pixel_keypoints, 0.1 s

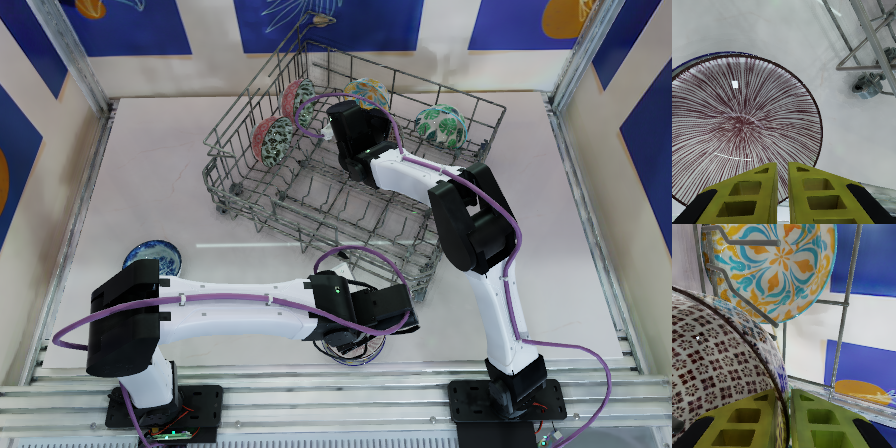R 100 -225 1057, 36 -55 75, 13 -77 -63, 5. L 50 172 857, 21 18 96, 86 -51 -9, 3. Camera 938, -1 -52 -86

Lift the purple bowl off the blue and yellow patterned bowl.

R529380500545350498547339502 L539653517555626514548635516
